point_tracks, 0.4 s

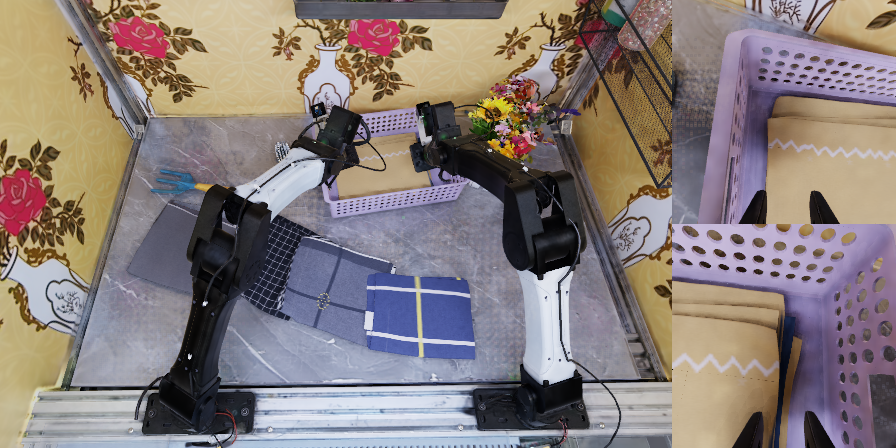R 225 -174 1011, 2 -17 99, 96 -26 -6, 27. L 0 -163 965, 7 -21 97, 95 -29 -13, 27. Camera 839, -1 -51 -86
0: (438.4, 153.3, 0.892)
1: (418.0, 156.1, 1.012)
2: (436.6, 151.0, 1.009)
10: (332.0, 157.8, 0.848)
11: (345.7, 151.8, 0.961)
12: (326.5, 158.0, 0.968)

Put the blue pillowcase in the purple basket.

0: (439.0, 151.2, 0.890)
1: (418.5, 152.8, 1.009)
2: (437.6, 147.9, 1.006)
10: (332.7, 158.9, 0.846)
11: (346.8, 153.4, 0.960)
12: (327.3, 159.6, 0.966)
